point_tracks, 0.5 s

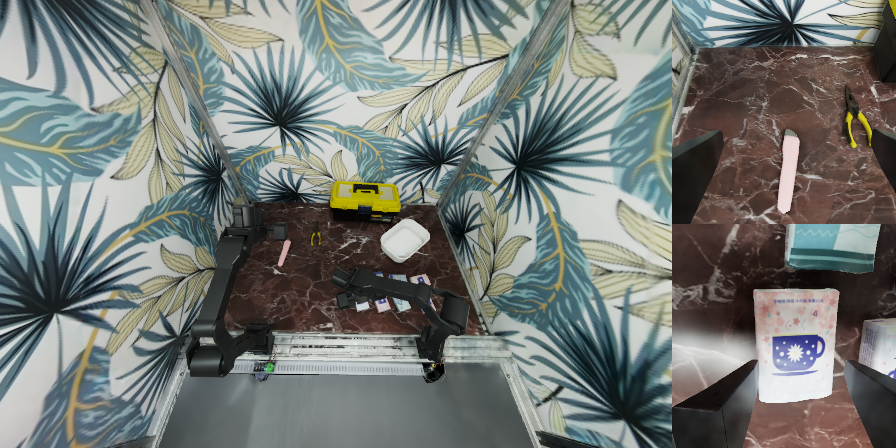R 105 313 820, 12 53 84, 96 -26 2, 51. L -259 12 755, 3 -21 98, 100 1 -2, 86. Camera 891, 1 -61 -79
0: (361.0, 293.2, 0.719)
1: (353.2, 302.3, 0.820)
2: (369.7, 297.6, 0.821)
10: (254.1, 235.4, 0.638)
11: (281.5, 227.2, 0.754)
12: (253.8, 226.9, 0.756)

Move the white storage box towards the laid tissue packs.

0: (361.2, 292.6, 0.715)
1: (354.8, 301.5, 0.815)
2: (368.5, 297.6, 0.817)
10: (254.1, 235.5, 0.638)
11: (281.6, 227.2, 0.754)
12: (253.9, 226.9, 0.756)
